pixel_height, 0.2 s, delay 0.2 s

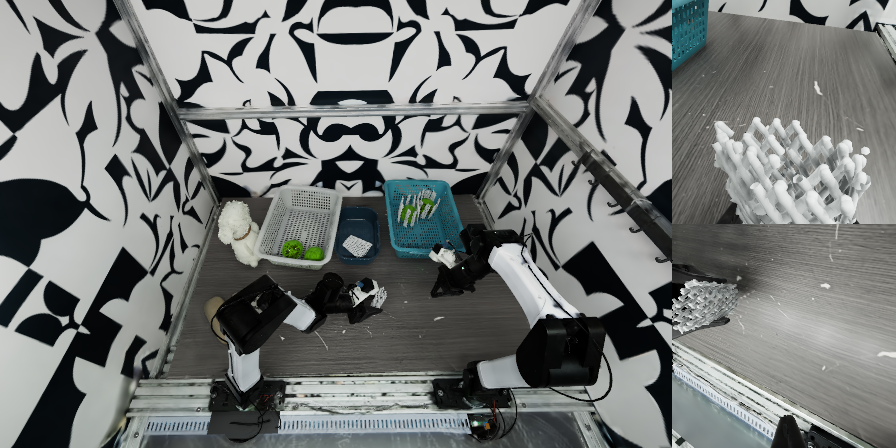R 276 744 352, -49 87 -7, 86 50 13, 0. L 121 838 361, 93 34 15, 19 -9 -98, 42. Camera 907, 0 78 63, 100 0 0

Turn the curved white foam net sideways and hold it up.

R419287179500500500500 L377304073512505485499
